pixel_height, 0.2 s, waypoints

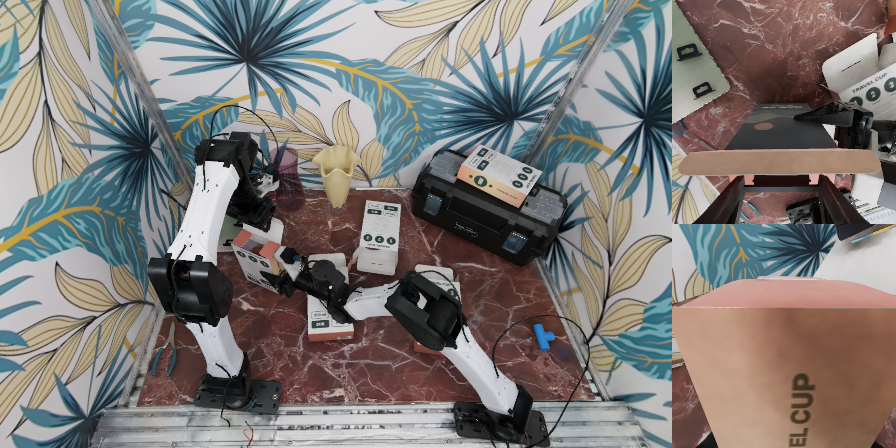R -180 774 457, -89 3 45, 45 1 89, 56. L -197 637 495, 6 99 11, 90 0 -44, 51. Camera 883, 0 79 61, 100 0 0

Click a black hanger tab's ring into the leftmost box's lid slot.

R271265109500500500498 L258224240498500500489
